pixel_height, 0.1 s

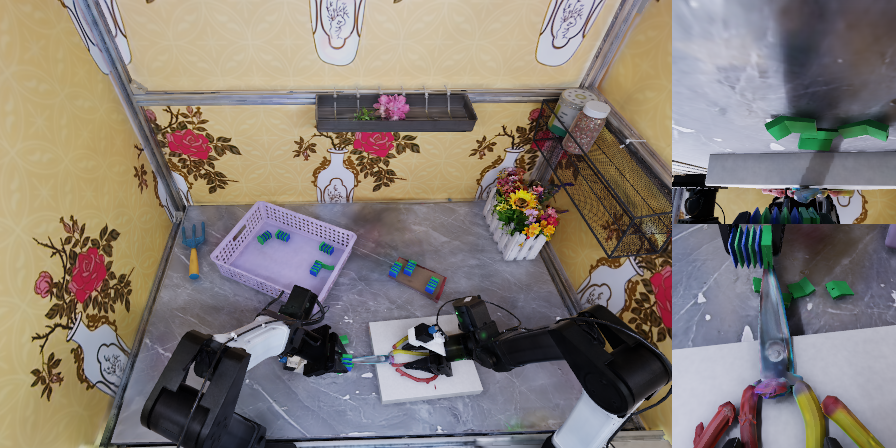R 167 869 364, -87 49 3, 3 1 100, 40. L 12 854 344, 68 73 -4, 5 0 100, 31. Camera 910, 0 74 67, 100 0 0

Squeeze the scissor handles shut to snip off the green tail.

R409357040500500500497 L344357078501502501495
